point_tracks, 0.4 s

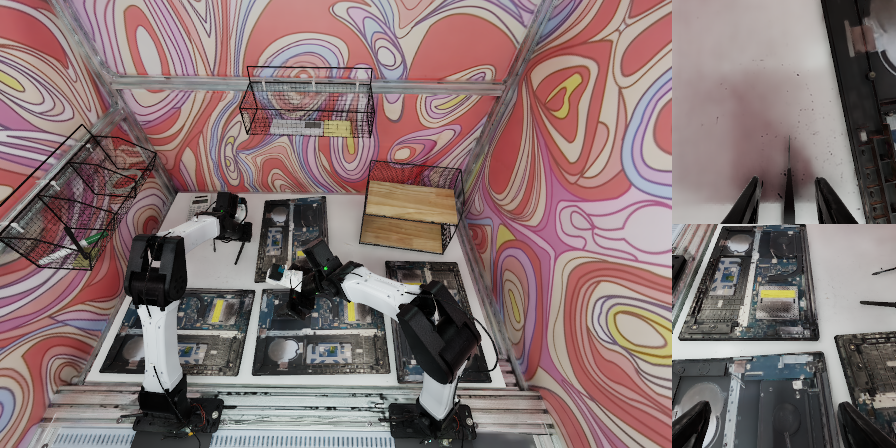R -143 196 790, -79 38 47, 2 -76 65, 93. L -327 36 1038, 5 18 98, 99 8 -6, 35. Camera 846, 1 -64 -77
0: (317.1, 283.4, 0.733)
1: (280.3, 316.1, 0.753)
2: (286.1, 277.9, 0.826)
10: (231.0, 228.8, 0.920)
11: (252.0, 234.9, 1.036)
12: (236.9, 233.6, 1.039)

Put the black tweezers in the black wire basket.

0: (317.1, 283.4, 0.733)
1: (280.3, 316.3, 0.752)
2: (286.1, 277.7, 0.827)
10: (232.0, 231.6, 0.928)
11: (252.6, 237.5, 1.045)
12: (237.7, 236.2, 1.048)
